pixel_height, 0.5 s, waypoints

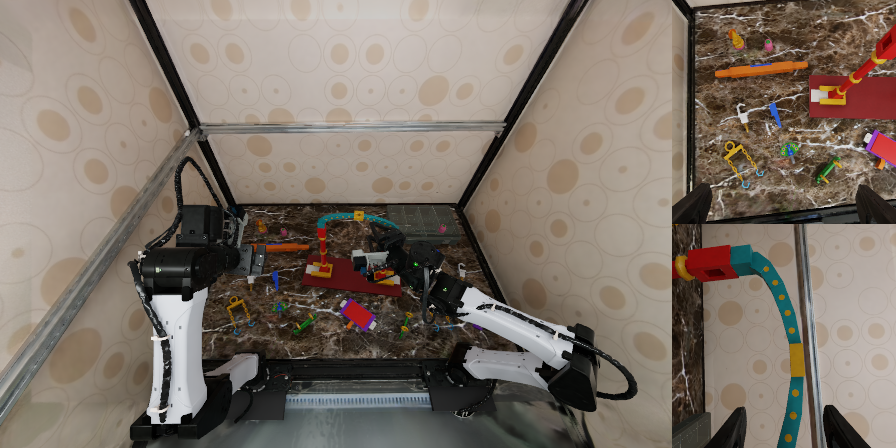R 105 541 426, -52 7 85, 7 -99 12, 48. L -224 516 333, 7 80 59, 99 0 -11, 91. Camera 897, 0 76 65, 100 0 0

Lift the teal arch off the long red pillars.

R371229366515496493499 L246255382500500500500
